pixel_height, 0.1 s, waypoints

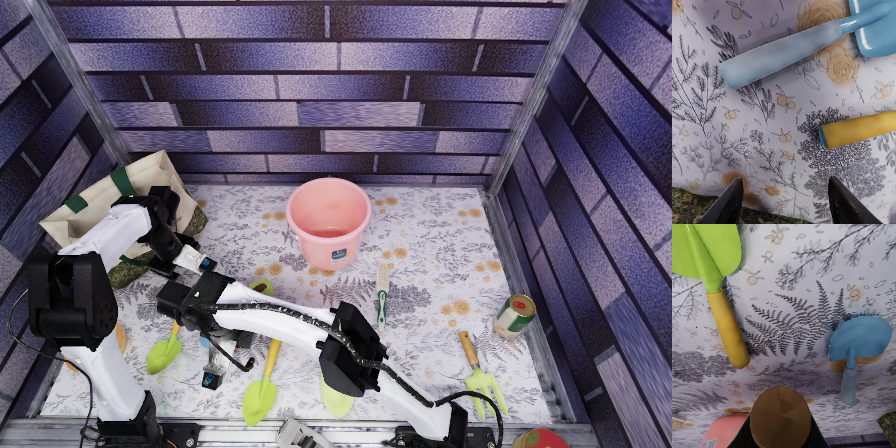R -207 775 334, 3 97 25, -97 -3 25, 22. L -376 796 506, 9 100 4, -38 7 -92, 60. Camera 881, 0 77 64, 100 0 0

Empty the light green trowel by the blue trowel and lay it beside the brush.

R265291205513496507478 L187271085500500500501
